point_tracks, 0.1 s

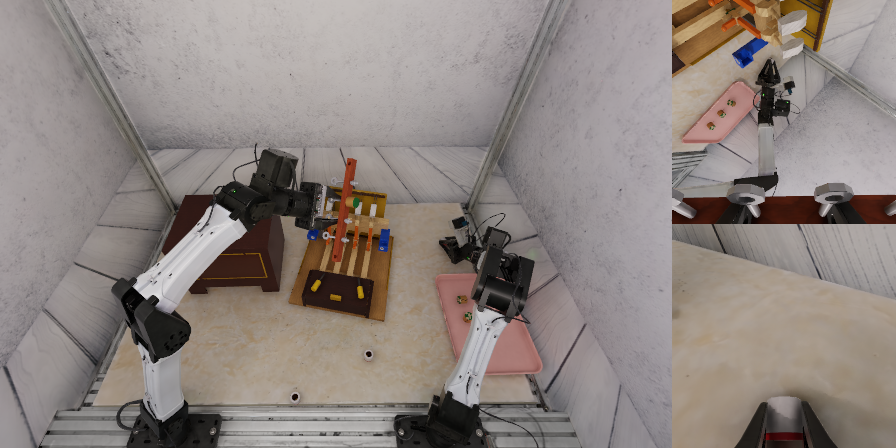R 381 62 1100, -45 -27 85, 87 -37 34, 24. L 1 -34 740, 79 8 61, 15 -99 -6, 48. Camera 881, -1 -67 -74
0: (473.2, 253.7, 0.998)
1: (440.4, 244.2, 1.093)
2: (449.7, 239.3, 1.108)
10: (292.1, 203.5, 0.667)
11: (338.8, 195.2, 0.738)
12: (334.4, 224.0, 0.743)

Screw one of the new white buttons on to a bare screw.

0: (473.4, 252.9, 0.994)
1: (441.0, 243.4, 1.091)
2: (449.2, 239.1, 1.104)
10: (292.0, 203.5, 0.667)
11: (337.4, 204.5, 0.740)
12: (335.8, 215.0, 0.741)
